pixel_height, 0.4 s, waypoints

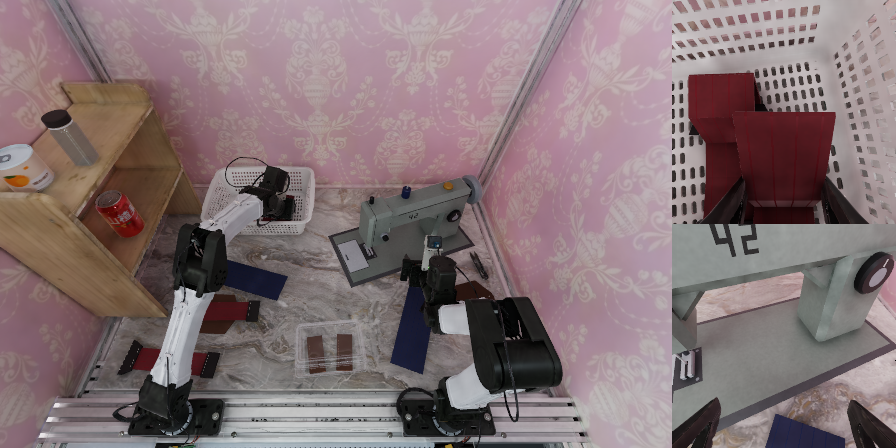R 247 774 503, 4 42 91, 100 0 -5, 95. L -180 809 724, 8 82 57, 99 1 -15, 53. Camera 867, 0 77 63, 100 0 0

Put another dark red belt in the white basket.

R423260093 L283201074513500497495
